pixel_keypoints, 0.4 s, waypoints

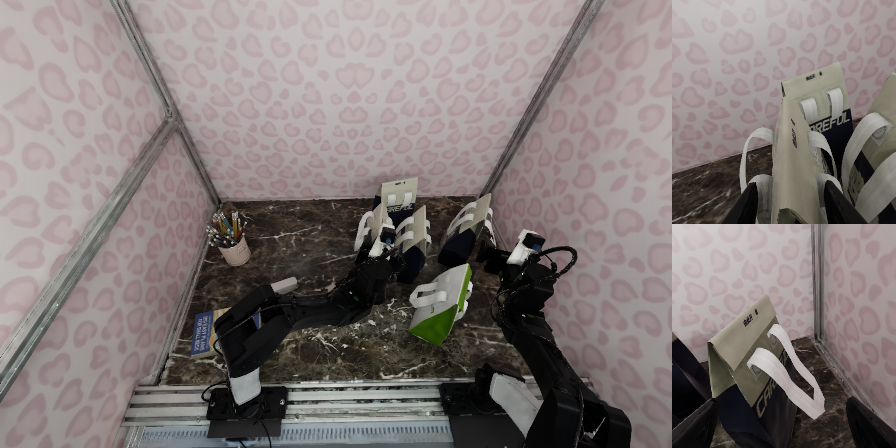R 462 53 778, 17 -71 68, 98 22 -2, 89. L 117 34 782, 16 -73 66, 97 24 3, 46. Camera 877, -1 -63 -77

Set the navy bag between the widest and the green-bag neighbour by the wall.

R676583499646522499684535499 L540567495547513492539511494
